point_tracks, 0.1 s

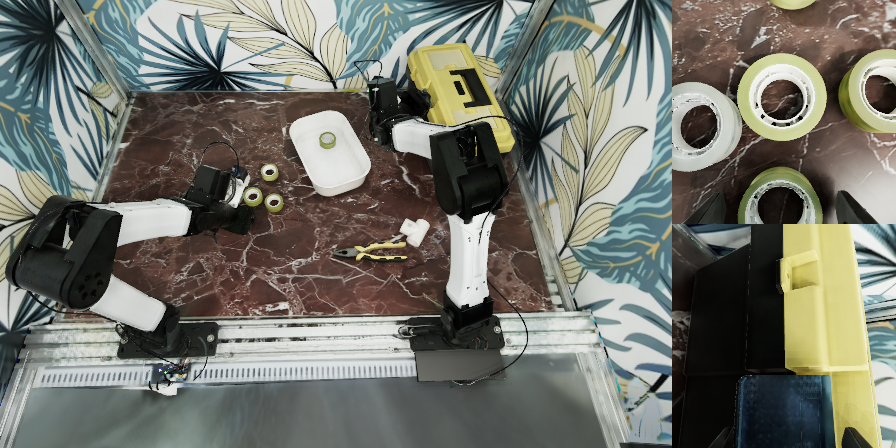R 210 -301 960, 59 -47 65, 45 -47 -76, 57. L -238 -24 945, 18 -3 98, 93 32 -16, 63. Camera 842, 1 -47 -88
0: (395.7, 119.3, 0.882)
1: (409.8, 115.8, 0.989)
2: (428.6, 94.3, 0.931)
10: (217.3, 214.8, 0.827)
11: (255.8, 219.7, 0.939)
12: (225.9, 209.1, 0.952)

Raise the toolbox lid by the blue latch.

0: (393.2, 116.5, 0.872)
1: (408.1, 112.5, 0.978)
2: (426.0, 90.3, 0.920)
10: (217.3, 214.8, 0.827)
11: (255.9, 219.7, 0.939)
12: (225.7, 209.1, 0.952)
